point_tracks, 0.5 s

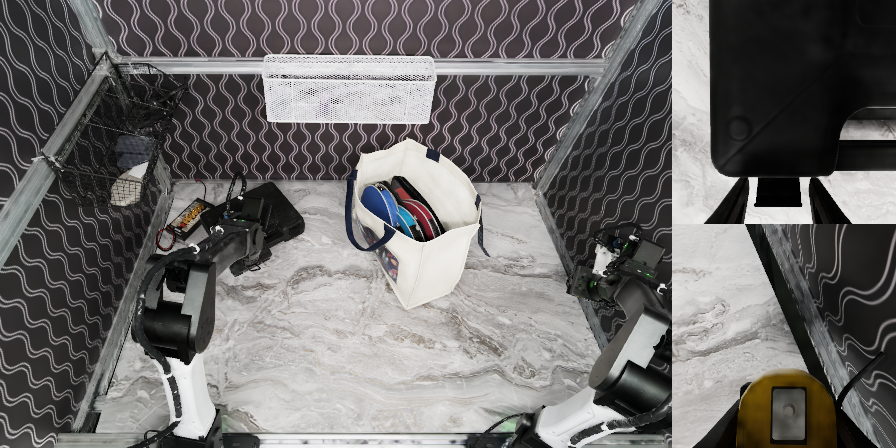R 577 145 911, 20 12 97, 92 31 -23, 57. L -229 94 993, -25 29 92, 83 -43 36, 45. Camera 888, 1 -62 -78
0: (608.9, 288.4, 0.794)
1: (566.5, 280.8, 0.919)
2: (602.0, 292.3, 0.902)
10: (247.7, 250.1, 0.882)
11: (257.1, 255.0, 1.005)
12: (233.8, 267.0, 0.981)

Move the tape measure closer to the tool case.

0: (609.3, 288.6, 0.794)
1: (570.7, 282.2, 0.917)
2: (598.4, 291.2, 0.903)
10: (247.4, 250.5, 0.880)
11: (258.3, 256.4, 1.002)
12: (234.5, 268.7, 0.979)
